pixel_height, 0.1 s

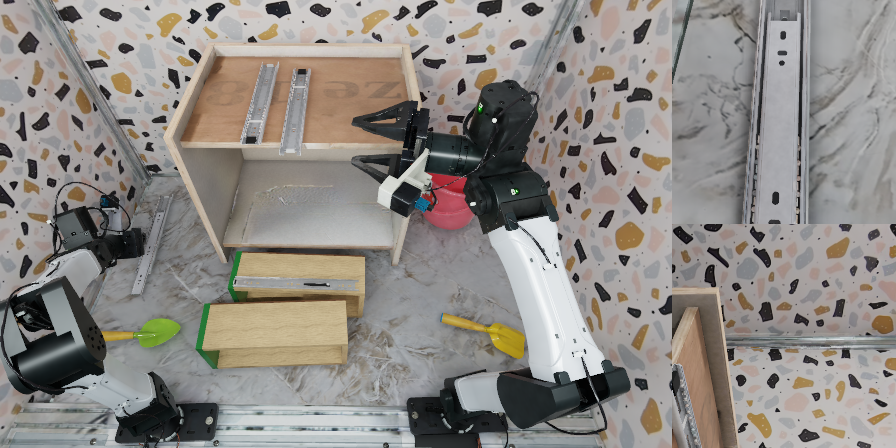R 35 349 422, -98 1 21, -1 -100 1, 66. L -520 751 546, -10 67 74, 99 3 11, 59. Camera 878, 0 79 62, 100 0 0

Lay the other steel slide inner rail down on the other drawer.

R361143529500500500501 L137233092507504499501
